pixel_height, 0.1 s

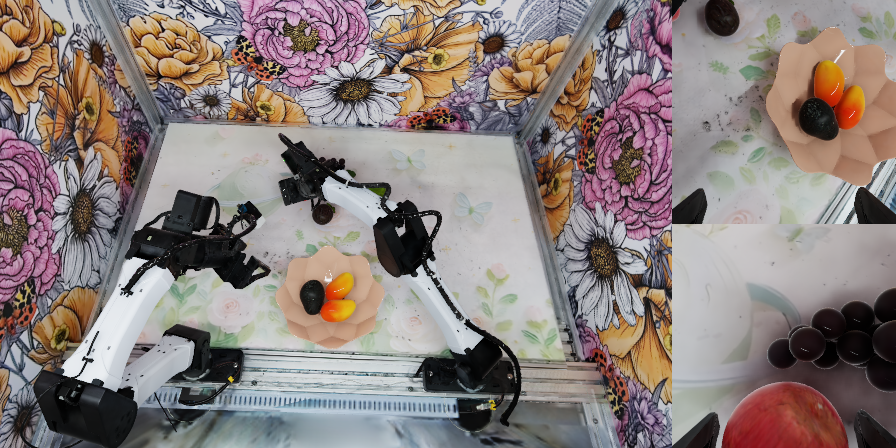R -75 947 675, -24 84 49, 93 4 37, 82. L -157 790 383, 57 78 26, 64 -23 -73, 92. Camera 982, 2 86 51, 100 -2 0

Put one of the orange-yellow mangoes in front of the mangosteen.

R304186069498500499501 L252259192500500500501
